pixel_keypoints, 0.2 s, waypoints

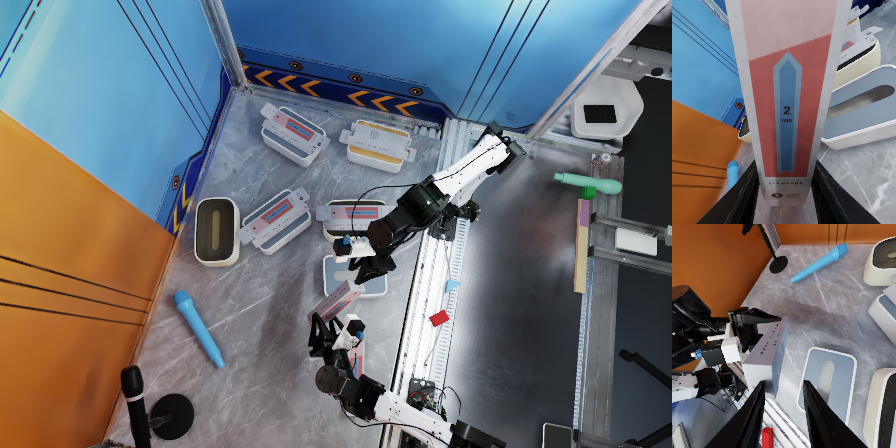R 49 117 1037, -53 68 50, -33 -71 62, 39. L -30 238 1104, -28 -79 54, 77 15 62, 48. Camera 1299, 0 -29 -96

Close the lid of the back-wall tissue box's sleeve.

R548524502524591499514558503 L503709501497641497480640503
